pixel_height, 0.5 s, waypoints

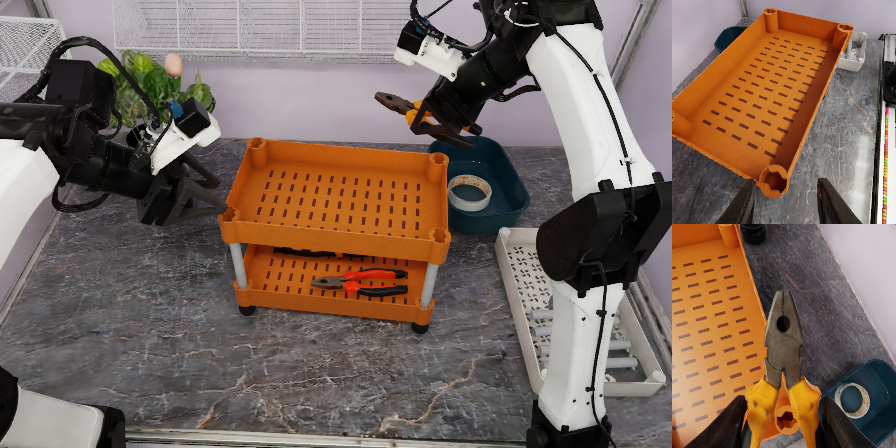R 135 446 653, -53 78 34, 45 -8 89, 53. L -158 468 505, 77 57 28, 32 4 -95, 40. Camera 768, 0 72 69, 100 -1 0

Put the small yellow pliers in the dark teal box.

R469113246488562519459 L314211274495542527501
